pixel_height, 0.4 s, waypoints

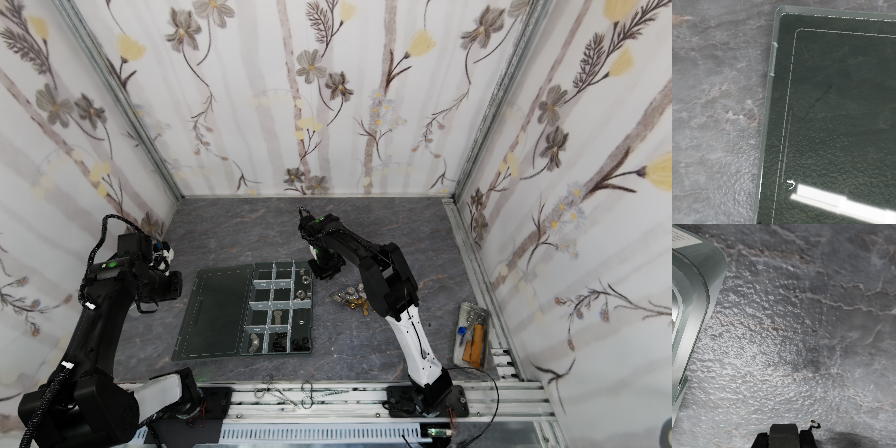R -28 841 473, 4 100 -4, 88 -1 47, 12. L -441 725 366, -5 95 32, 99 0 16, 20. Camera 887, 0 77 64, 100 0 0

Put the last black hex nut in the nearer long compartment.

R318291107505442497488 L174291162500500500499
